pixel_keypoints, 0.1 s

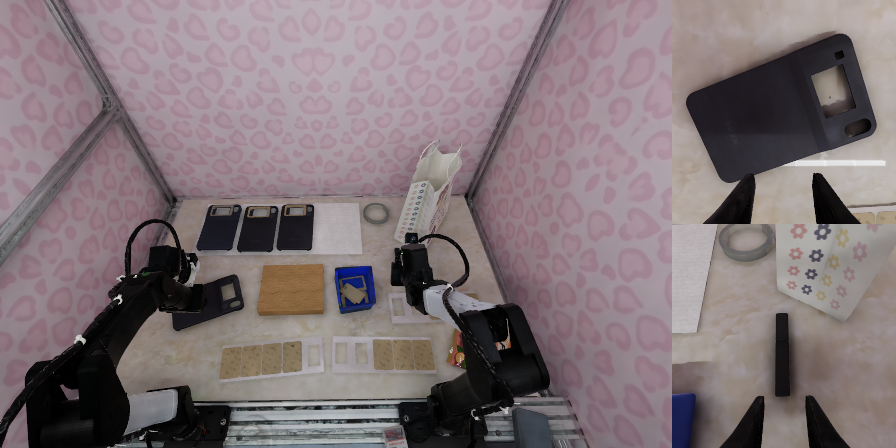R 205 128 949, 3 -13 99, 100 2 -2, 30. L -383 213 864, 0 36 93, 100 -2 1, 44. Camera 890, 0 -64 -77

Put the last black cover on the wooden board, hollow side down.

R576581500561563500575564500 L356593541384610531360617523
